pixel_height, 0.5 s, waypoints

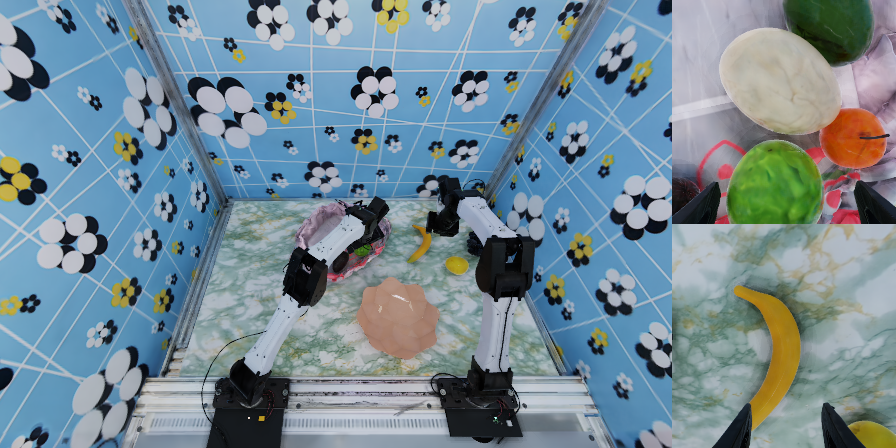R 355 792 616, -2 96 27, 98 7 -19, 47. L 93 829 600, 4 93 37, 90 -19 39, 92. Camera 888, 0 77 64, 100 1 0

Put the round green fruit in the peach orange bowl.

R436227122507499500501 L362246033497501504501
